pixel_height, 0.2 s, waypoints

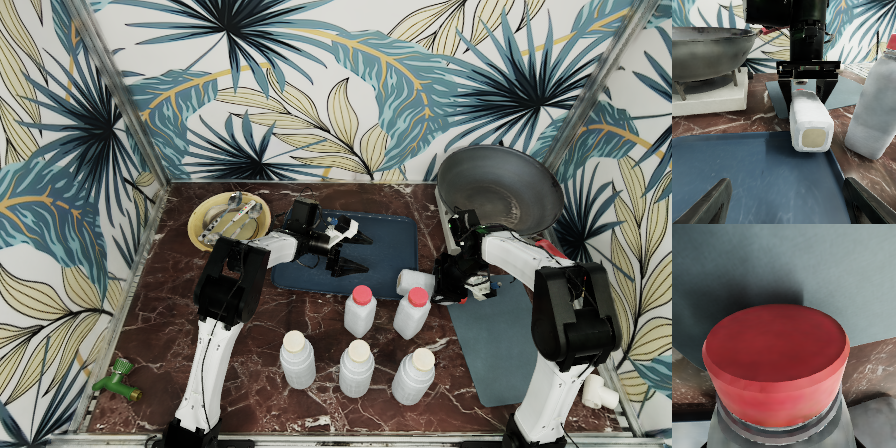R 252 850 455, -30 95 4, -17 -1 -99, 48. L 79 800 524, 97 14 -18, -18 -1 -98, 81. Camera 884, 1 79 61, 100 -1 0

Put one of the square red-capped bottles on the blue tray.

R436288039501500501457 L365255084500500500501
